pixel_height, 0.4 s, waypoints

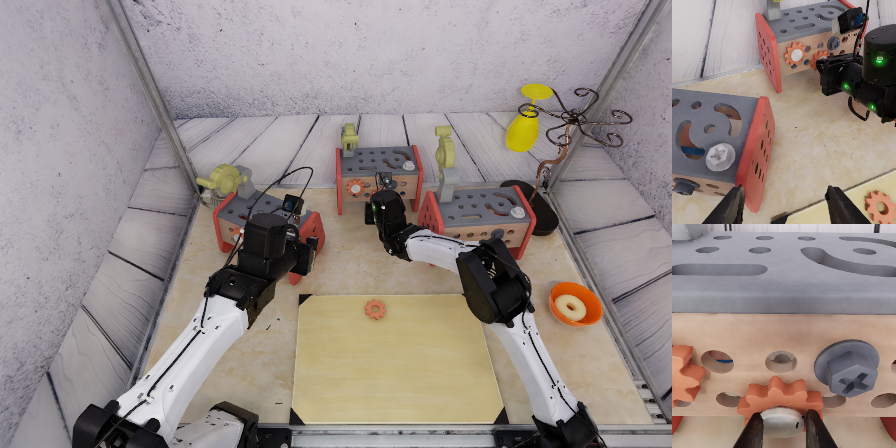R 112 758 735, -4 33 94, 100 3 3, 26. L -84 609 476, 29 50 81, 94 0 -34, 50. Camera 848, -2 76 65, 100 2 0

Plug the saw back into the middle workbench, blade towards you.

R385199090499503497484 L302239239500500500499
